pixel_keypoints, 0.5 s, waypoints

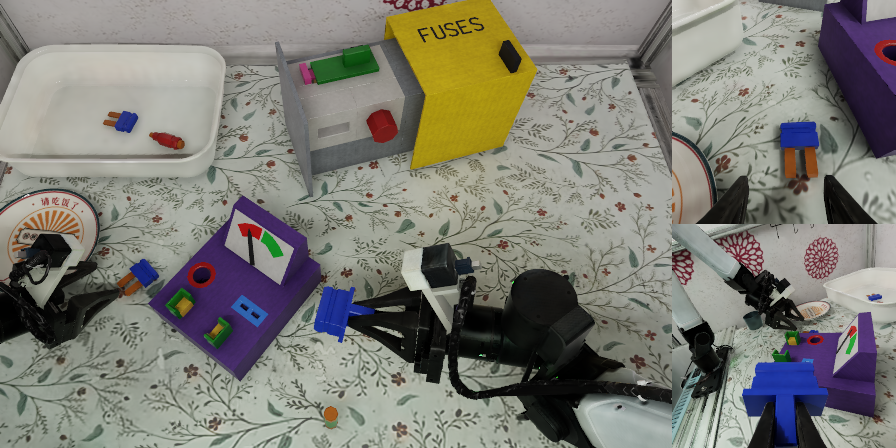R 30 101 568, -98 -11 18, 20 -68 70, 12. L -330 81 717, 60 -26 76, 69 65 -32, 51. Camera 708, 0 -49 -87

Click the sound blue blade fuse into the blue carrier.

R639661500526648507529626493 L172655500279624495254576496
